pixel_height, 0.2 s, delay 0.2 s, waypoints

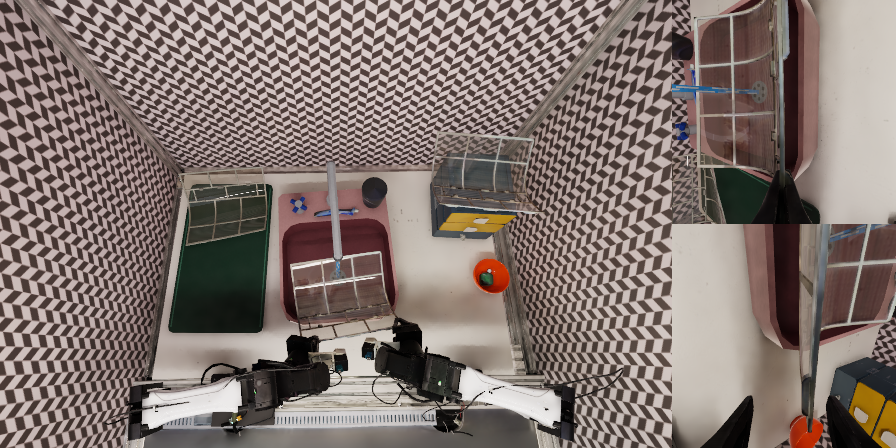R 164 975 53, -11 83 55, -5 -56 83, 50. L -60 951 30, 33 77 54, 7 55 -83, 1. Camera 1150, 0 94 35, 100 0 0

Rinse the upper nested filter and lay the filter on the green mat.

R409336195501501497501 L314341200500504502499
